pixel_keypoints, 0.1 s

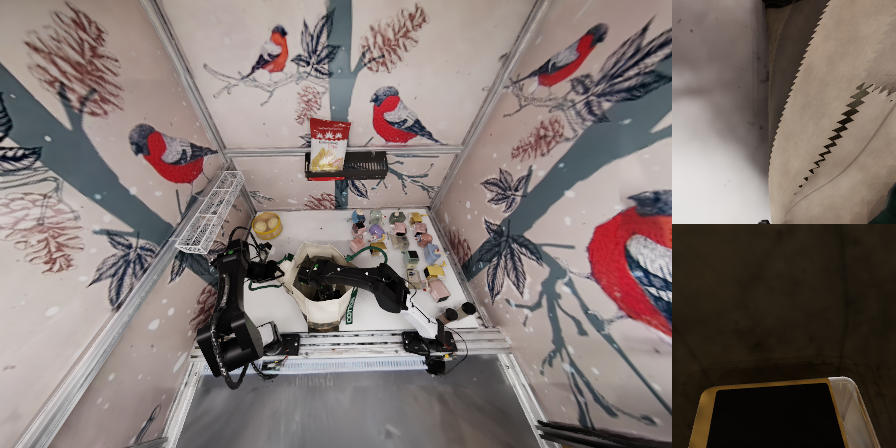R -26 362 793, 11 86 50, 98 -1 -20, 63. L -225 203 760, 53 33 78, 84 -33 -43, 10. Camera 884, 0 -65 -76

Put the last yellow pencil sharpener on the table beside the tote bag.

R492582422486612427497614442 L419569500447574504443576497
